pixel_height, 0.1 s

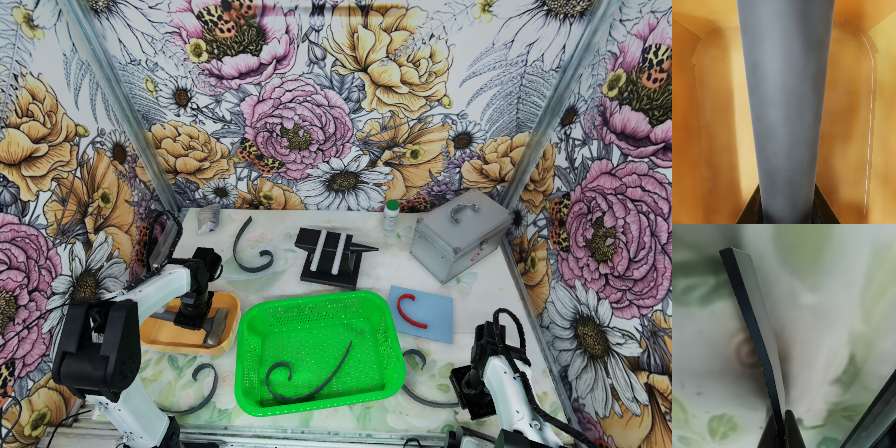R 291 856 235, -2 100 -2, 21 -2 -98, 4. L -381 834 427, -30 95 2, 9 1 100, 26. Camera 877, 0 73 68, 100 1 0

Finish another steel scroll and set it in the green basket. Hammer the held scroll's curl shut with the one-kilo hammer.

R476391073503498497496 L184309113503499503474
